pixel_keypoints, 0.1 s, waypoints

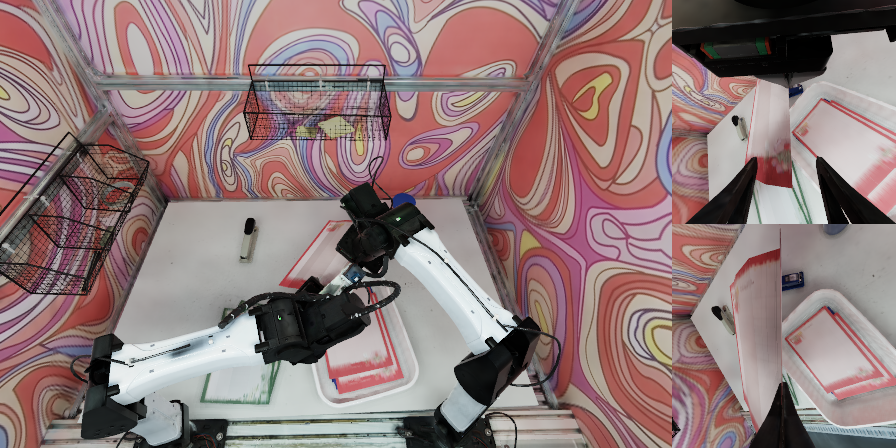R 36 77 751, -27 31 91, 79 62 2, 1. L -21 144 693, 11 -24 96, 76 65 7, 61. Camera 883, 0 -64 -77

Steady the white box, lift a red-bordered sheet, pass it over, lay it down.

R534530499513547499518552499 L484641502510614499479577500
